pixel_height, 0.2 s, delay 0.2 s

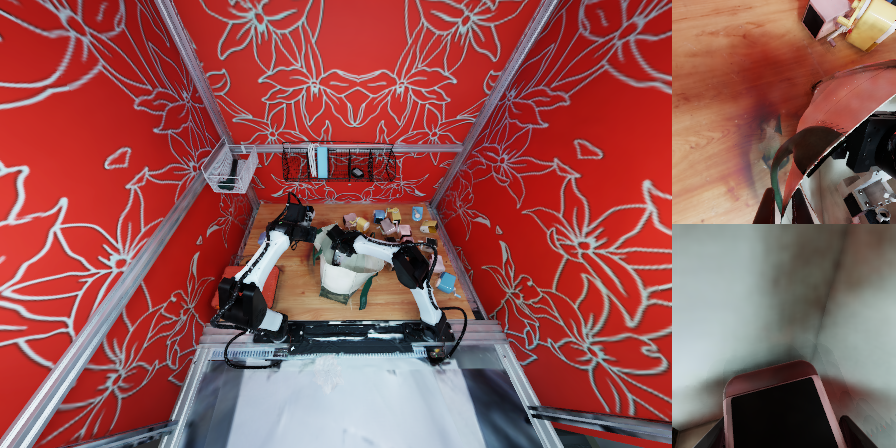R 31 835 535, -9 86 51, -92 -26 28, 63. L -105 681 502, 29 81 51, 94 -14 -31, 10. Camera 879, 0 77 64, 100 -1 0

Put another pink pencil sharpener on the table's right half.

R342248071490512512459 L312235199500500500490
